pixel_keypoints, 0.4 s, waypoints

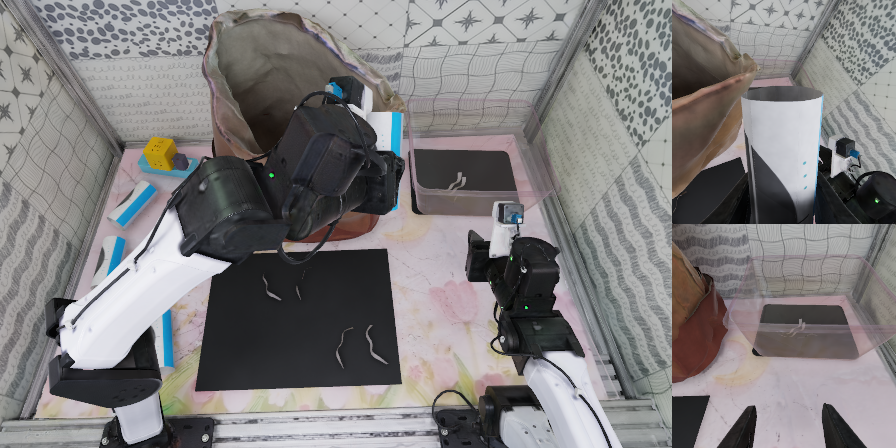R 275 23 758, 1 -55 83, 100 -2 -2, 43. L 59 -75 537, 54 -34 77, 84 12 -53, 41. Camera 850, -3 -54 -84

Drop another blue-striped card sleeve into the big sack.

R669596507626532508664530508 L414312471500246422464239418
